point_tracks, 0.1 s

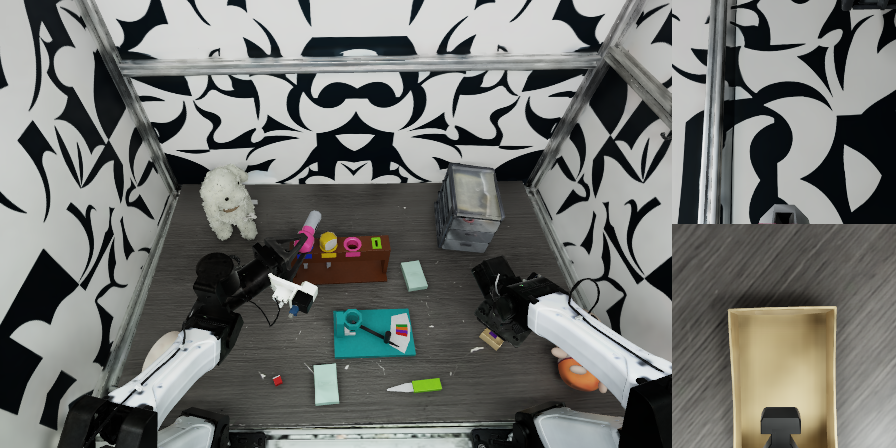R 367 223 848, 30 37 88, 68 56 -47, 12. L -70 44 766, 75 -51 43, -4 61 79, 40. Camera 889, 0 -63 -78
0: (506.2, 315.7, 0.743)
1: (494.9, 319.5, 0.856)
2: (507.6, 329.4, 0.841)
10: (250.8, 280.3, 0.715)
11: (301.6, 254.0, 0.790)
12: (300.6, 237.3, 0.742)

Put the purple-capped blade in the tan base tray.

0: (511.5, 313.0, 0.771)
1: (500.3, 316.9, 0.883)
2: (508.1, 322.7, 0.874)
10: (250.8, 280.3, 0.715)
11: (301.2, 248.7, 0.774)
12: (300.9, 243.1, 0.758)
